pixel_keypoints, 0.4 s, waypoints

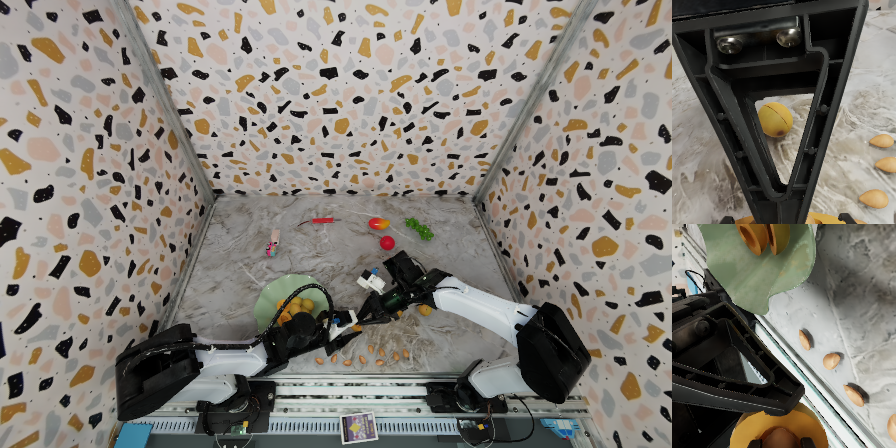R 66 261 760, -78 56 27, 55 40 73, 16. L 47 275 766, 87 -9 49, 36 79 -50, 44. Camera 876, 1 -65 -76

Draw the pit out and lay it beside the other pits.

R573605487533637489537640482 L477669498522666499514636494
